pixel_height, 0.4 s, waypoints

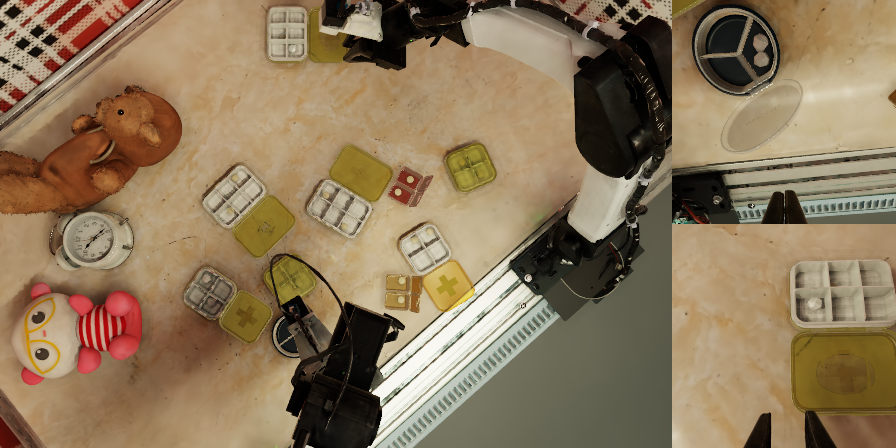R 24 799 351, -65 76 -1, 0 2 100, 22. L 1 745 -140, 0 100 -1, 84 1 54, 0. Camera 862, 0 100 9, 100 0 0

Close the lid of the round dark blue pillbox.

R352050063500500500501 L342361083503502499500
